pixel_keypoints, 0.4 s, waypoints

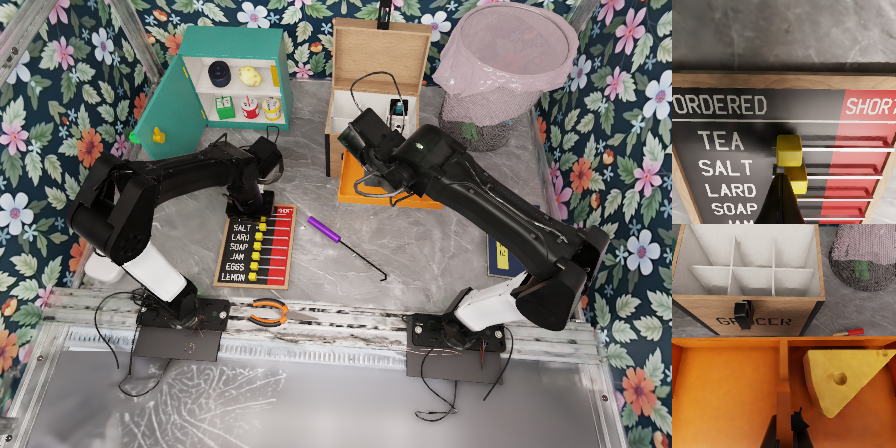R 110 -112 749, 12 -21 97, 99 8 -10, 7. L -192 -10 945, 0 45 90, 100 5 -3, 0. Camera 878, 0 -46 -89

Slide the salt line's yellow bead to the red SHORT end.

R558411478551398478561399480 L411461507424499505416499505
